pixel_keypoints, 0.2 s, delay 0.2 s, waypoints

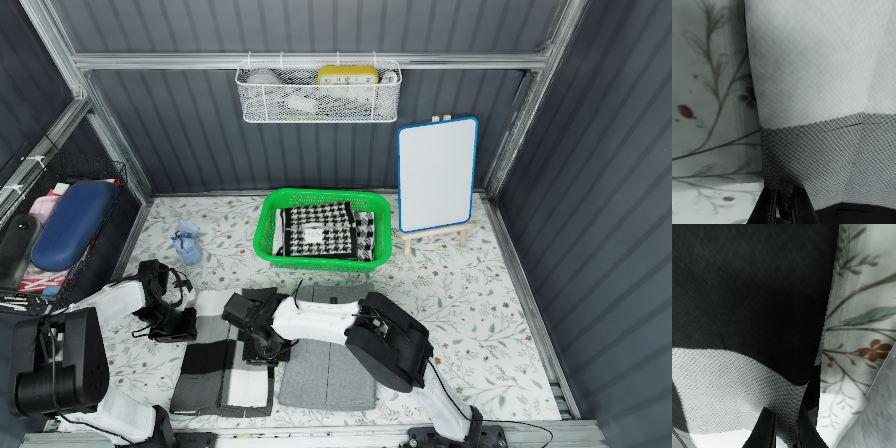R -170 322 864, -23 64 74, 97 12 20, 9. L -360 279 906, 21 60 77, 98 -16 -14, 9. Camera 895, -1 -64 -77

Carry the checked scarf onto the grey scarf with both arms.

R426658448421691456429692454 L323620453356654457347655455
